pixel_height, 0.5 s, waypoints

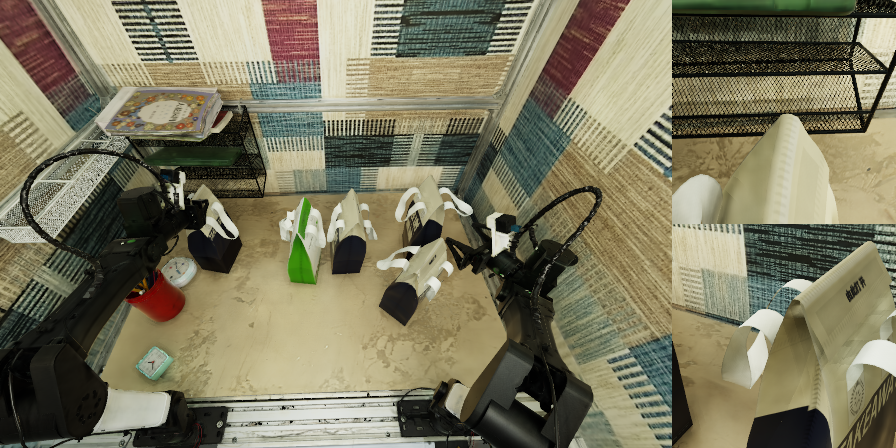R 314 548 409, -51 12 85, 86 2 52, 91. L -381 532 507, 7 39 92, 100 0 -8, 48. Camera 794, -1 78 63, 100 1 0

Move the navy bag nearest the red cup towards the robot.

R464235246500500500500 L197203262500500500479
